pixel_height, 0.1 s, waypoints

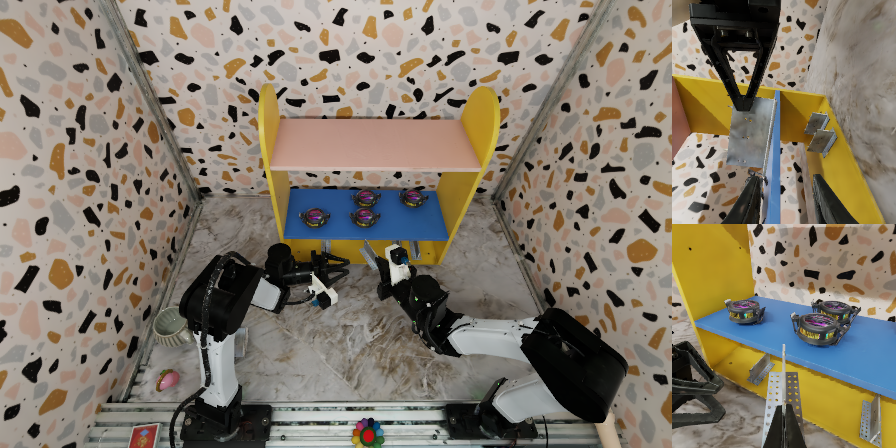R 120 694 452, -46 12 88, 88 0 47, 2. L 33 737 459, 98 4 18, -1 98 -19, 35. Camera 880, 1 77 64, 100 -1 0

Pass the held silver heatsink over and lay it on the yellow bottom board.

R379269159499511500498 L332272142466479500501
